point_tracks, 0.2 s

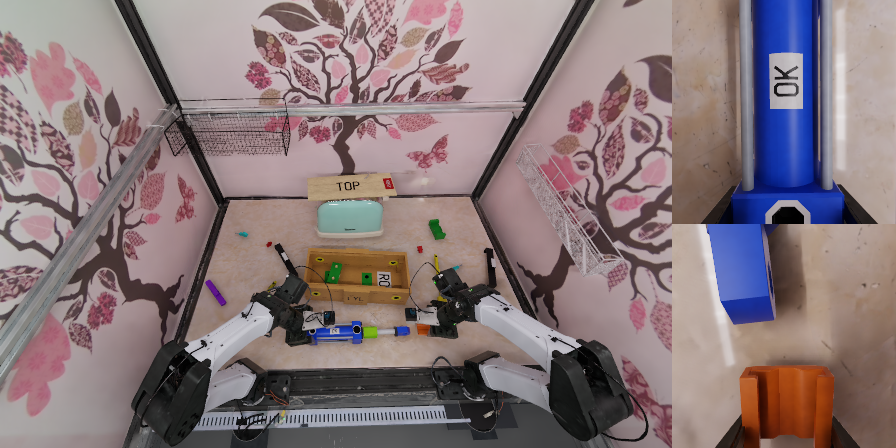R 292 320 840, -22 60 77, 8 -78 62, 44. L -75 328 823, 43 57 70, 3 77 -64, 54. Camera 888, -1 -64 -77
0: (451.2, 314.0, 0.747)
1: (431.5, 337.9, 0.820)
2: (428.6, 316.8, 0.860)
10: (289.9, 319.3, 0.739)
11: (311.1, 344.8, 0.800)
12: (311.8, 319.8, 0.847)

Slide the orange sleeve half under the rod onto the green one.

0: (448.9, 316.0, 0.750)
1: (429.2, 338.9, 0.823)
2: (425.5, 321.2, 0.857)
10: (289.9, 319.3, 0.739)
11: (311.1, 342.8, 0.803)
12: (311.7, 321.7, 0.843)
